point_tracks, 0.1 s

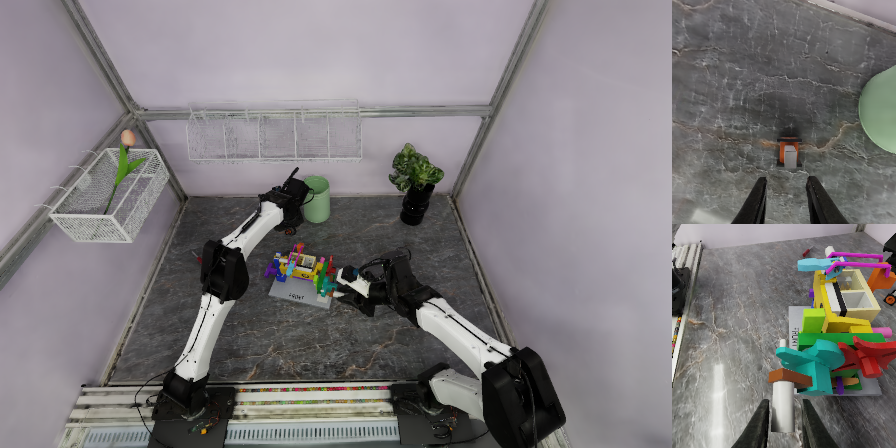R 18 194 786, -85 16 51, 23 -75 62, 26. L -181 -5 1035, -21 18 96, 92 -29 26, 27. Camera 878, 0 -63 -77
0: (383.1, 293.2, 0.724)
1: (340.6, 302.5, 0.771)
2: (344.3, 287.4, 0.800)
10: (287.7, 215.6, 0.920)
11: (292.2, 220.7, 1.042)
12: (279.7, 224.5, 1.029)

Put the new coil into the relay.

0: (383.2, 293.3, 0.724)
1: (340.7, 302.4, 0.772)
2: (344.3, 287.5, 0.800)
10: (287.7, 216.1, 0.924)
11: (292.5, 221.3, 1.045)
12: (279.8, 225.1, 1.033)
